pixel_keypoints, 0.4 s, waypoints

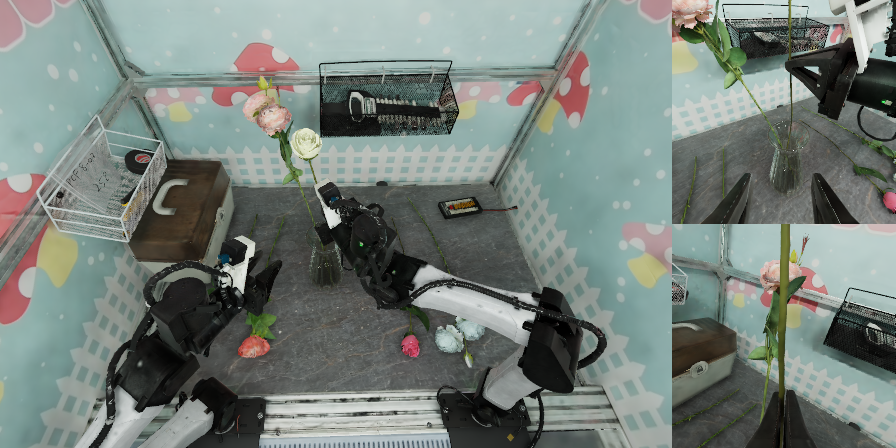R -29 -57 701, -48 -72 51, 86 -50 11, 3. L -133 73 634, 50 -56 66, 86 40 -31, 39. Camera 889, 1 -62 -79

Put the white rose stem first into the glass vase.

R508527588479483601485477602 L386624500444567500419546500
